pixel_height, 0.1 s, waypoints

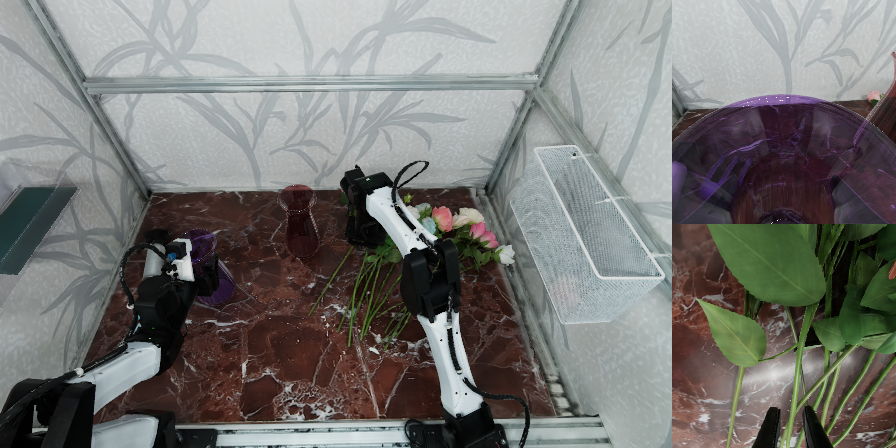R 74 801 565, 1 100 5, 97 0 -25, 18. L -325 715 479, 8 17 98, 100 0 -8, 66. Camera 882, 0 78 63, 100 0 0

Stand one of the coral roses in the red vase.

R364252061503502501501 L199259165500498500522
